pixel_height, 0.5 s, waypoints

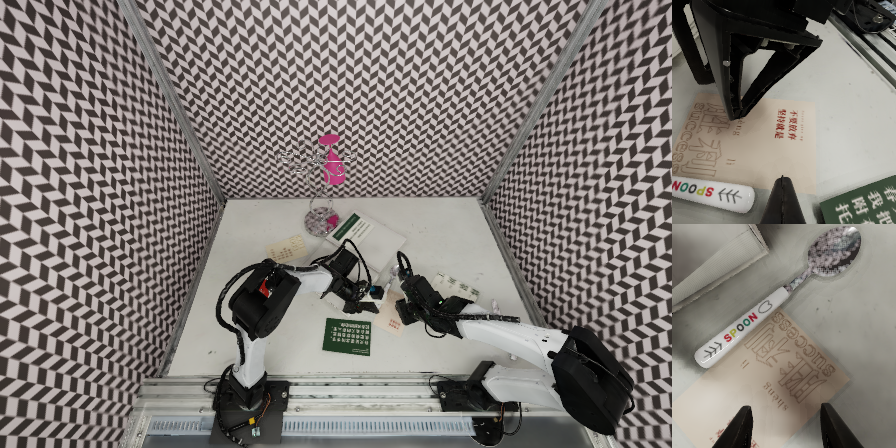R 202 832 344, -18 85 49, 94 1 34, 42. L 109 840 330, 76 56 -32, -38 -1 -93, 0. Camera 881, -1 78 63, 100 1 0

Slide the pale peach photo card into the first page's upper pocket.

R399310010496479497499
